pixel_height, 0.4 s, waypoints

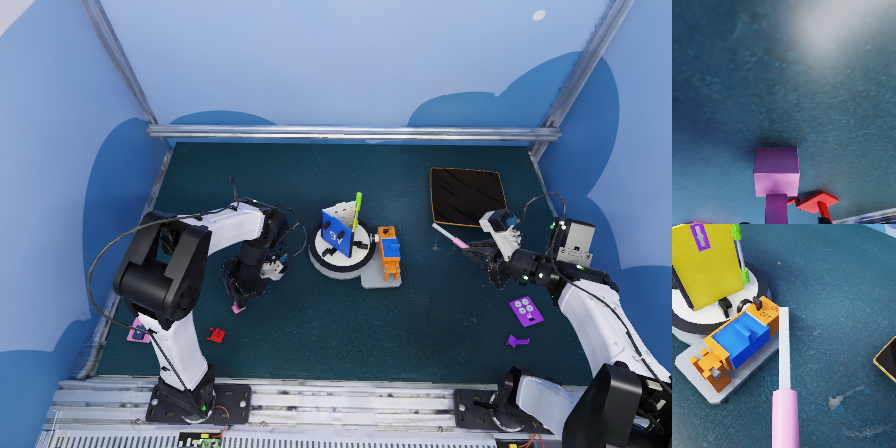R 282 681 402, -64 49 60, 69 3 72, 11. L -226 801 343, -35 89 -29, 63 0 -78, 25. Camera 847, 0 82 57, 100 0 0

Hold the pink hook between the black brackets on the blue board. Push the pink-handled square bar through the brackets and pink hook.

R471250166500500500489 L237302036500502499501
